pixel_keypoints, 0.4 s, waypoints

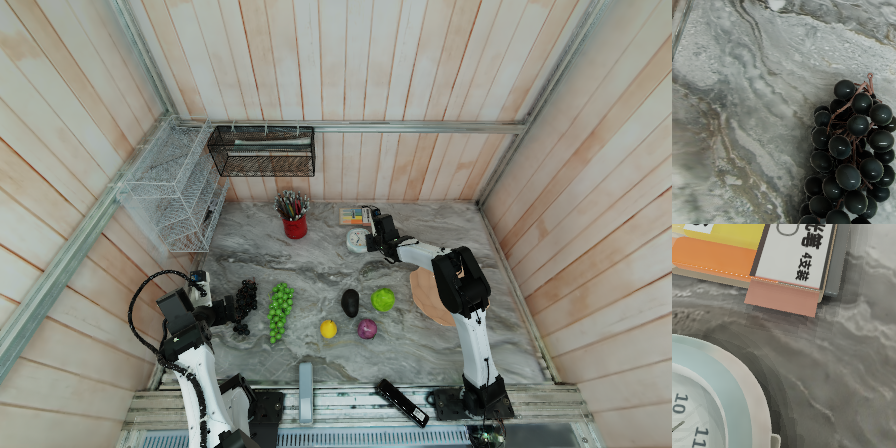R 145 54 1087, -16 -9 98, 98 -16 14, 0. L -344 223 794, -12 -10 99, 98 -15 11, 91. Camera 910, 0 -63 -78

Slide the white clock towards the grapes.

R543530500532523501537522500 L364645500400611500358623500
